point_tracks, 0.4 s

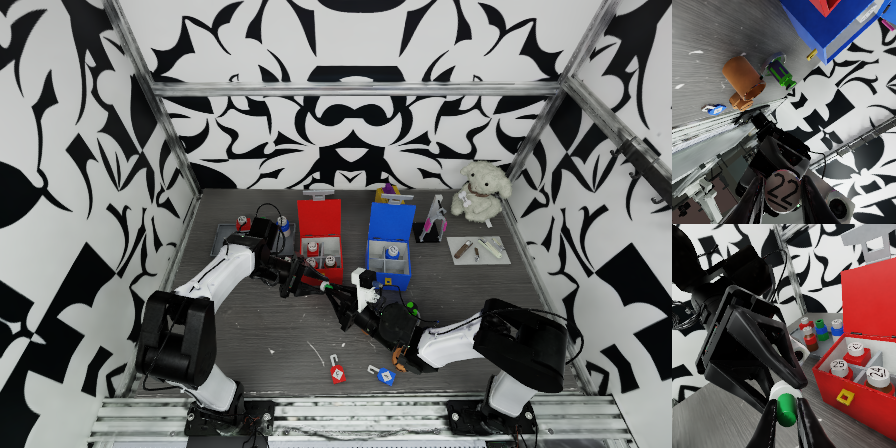R -11 160 792, -76 -51 40, 60 -33 73, 13. L -36 149 801, 90 36 26, 38 -92 -6, 25. Camera 892, 1 -63 -78
0: (371.5, 320.7, 0.744)
1: (327.4, 293.2, 0.780)
2: (335.7, 286.7, 0.804)
10: (275.3, 269.0, 0.770)
11: (324.8, 276.3, 0.800)
12: (317.8, 293.0, 0.802)

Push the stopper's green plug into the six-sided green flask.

0: (372.6, 321.5, 0.742)
1: (326.8, 295.3, 0.774)
2: (338.1, 286.3, 0.807)
10: (275.3, 269.0, 0.770)
11: (324.5, 277.2, 0.800)
12: (318.3, 292.2, 0.802)
